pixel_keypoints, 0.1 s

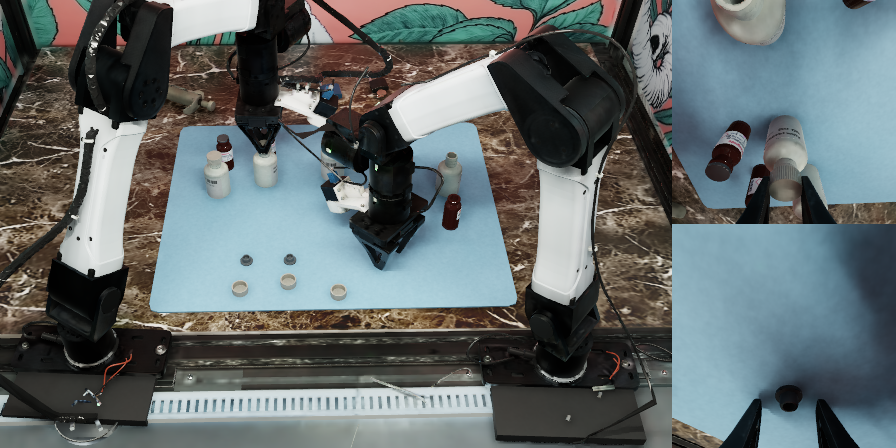R 76 44 1129, 3 71 70, 65 -54 53, 39. L -114 -129 1200, -2 70 71, -2 71 -70, 22. Camera 862, 0 -69 -72

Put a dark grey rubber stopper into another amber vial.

R551453501537557503560526501 L423281500427383506428370494
